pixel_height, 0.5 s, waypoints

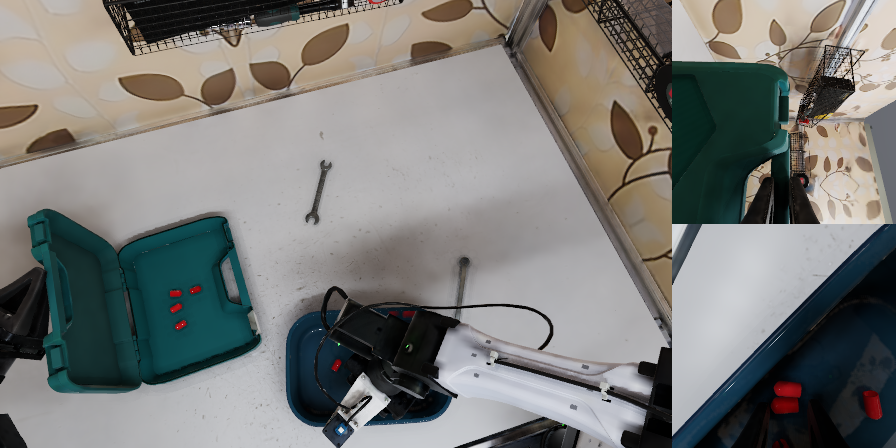R 44 743 19, -26 94 -24, -72 -2 70, 28. L -373 553 144, 43 -5 90, -6 -100 -2, 14. Camera 768, 0 93 37, 100 0 0

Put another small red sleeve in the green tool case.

R368392017500500498501 L040281214500500500486
